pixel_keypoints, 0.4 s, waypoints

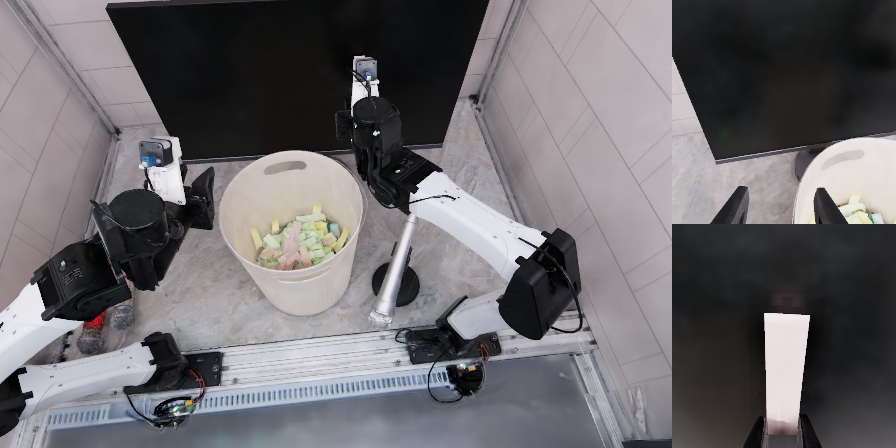R 43 -249 735, -10 -81 57, 99 -10 4, 16. L -224 -82 617, 13 -74 66, 99 11 -7, 40. Camera 881, -2 -51 -86

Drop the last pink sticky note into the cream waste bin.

R531416445510352458522348458 L330507500381427500342421500
